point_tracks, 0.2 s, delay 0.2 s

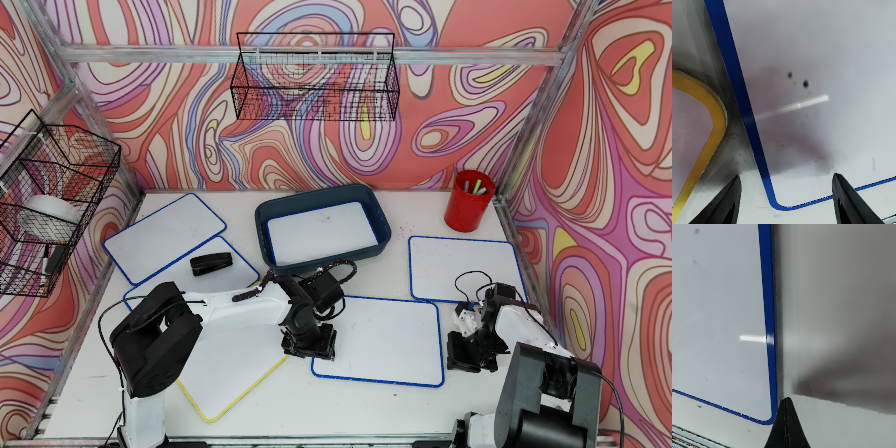R 256 312 862, -31 60 74, 95 27 18, 0. L -42 297 882, 19 70 69, 96 2 -28, 63. Camera 883, 0 -65 -76
0: (483.4, 344.6, 0.774)
1: (447.4, 363.7, 0.861)
2: (455.5, 365.6, 0.864)
10: (304.7, 327.7, 0.799)
11: (335.0, 357.2, 0.870)
12: (300.5, 352.9, 0.893)

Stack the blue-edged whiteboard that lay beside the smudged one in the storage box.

0: (481.6, 347.2, 0.786)
1: (446.7, 365.4, 0.873)
2: (454.7, 367.2, 0.877)
10: (305.8, 328.6, 0.806)
11: (337.7, 355.1, 0.879)
12: (303.4, 351.6, 0.904)
